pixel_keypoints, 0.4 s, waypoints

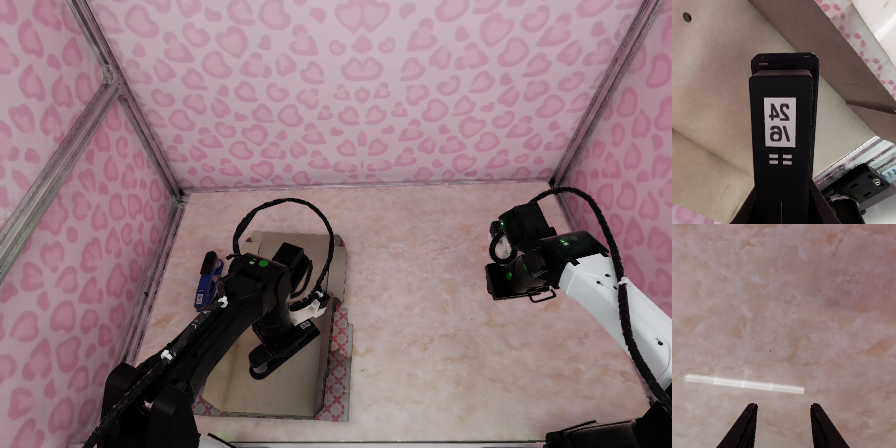R 337 128 819, 2 34 94, 99 -13 3, 35. L -110 241 797, 2 66 75, 63 57 -52, 25. Camera 897, -5 -63 -78

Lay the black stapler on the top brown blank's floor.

R688573500650596500678590500 L425621546441674545430654540
